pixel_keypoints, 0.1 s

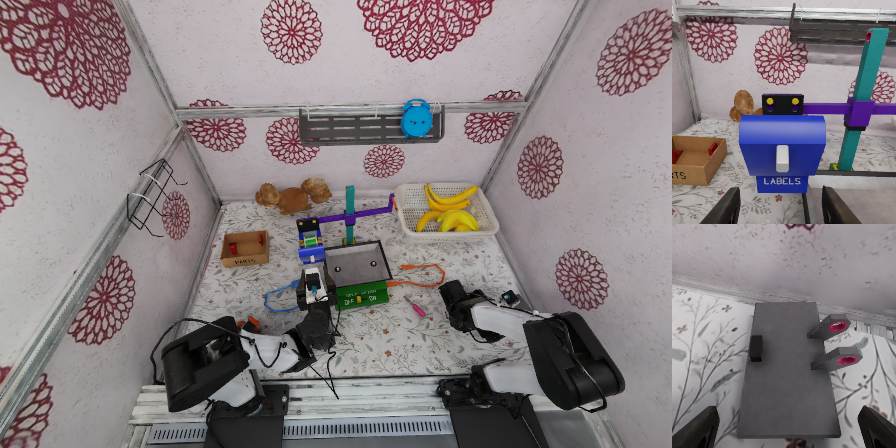R 484 273 841, 83 11 55, 31 73 -61, 90. L -60 135 765, -17 -78 60, 98 -16 6, 54. Camera 881, -2 -64 -77

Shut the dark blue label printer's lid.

R636639503646608506672662500 L484632506486568504471571507
